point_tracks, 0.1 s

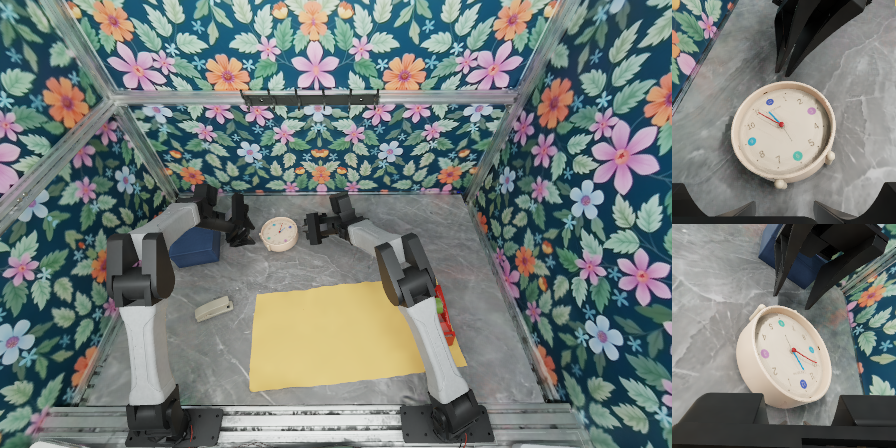R -103 15 976, -89 11 44, -13 -99 -3, 14. L -282 38 953, 73 20 65, 18 86 -47, 53. Camera 806, 0 -63 -78
0: (337.3, 224.5, 0.923)
1: (306.6, 233.2, 0.977)
2: (305.3, 223.3, 0.976)
10: (215.3, 228.6, 0.875)
11: (252.0, 245.4, 0.935)
12: (251.1, 226.0, 0.970)

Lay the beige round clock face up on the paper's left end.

0: (337.1, 225.2, 0.922)
1: (306.6, 234.1, 0.976)
2: (305.2, 224.2, 0.975)
10: (215.3, 228.6, 0.875)
11: (252.0, 245.5, 0.935)
12: (251.1, 225.9, 0.970)
